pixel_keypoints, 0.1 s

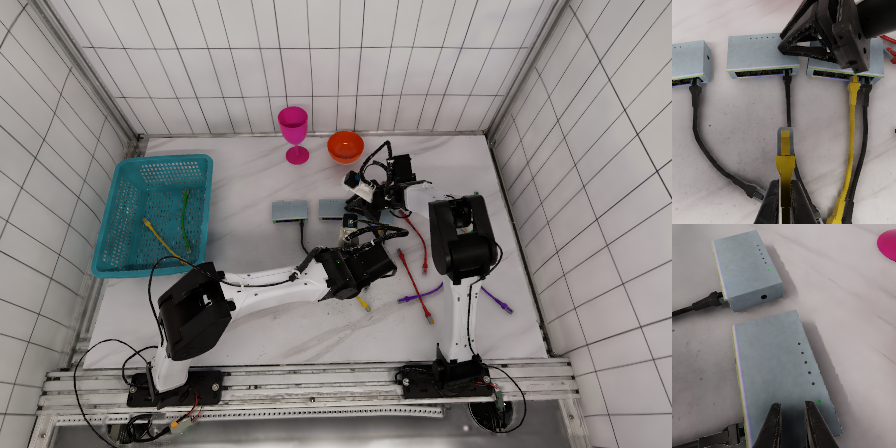R 39 -52 1030, -78 11 62, 26 -84 48, 15. L 25 70 891, 2 -25 97, 100 6 0, 6. Camera 915, 1 -48 -88

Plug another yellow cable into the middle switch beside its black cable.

R550466509512486508515468512 L509553569511527558505527558
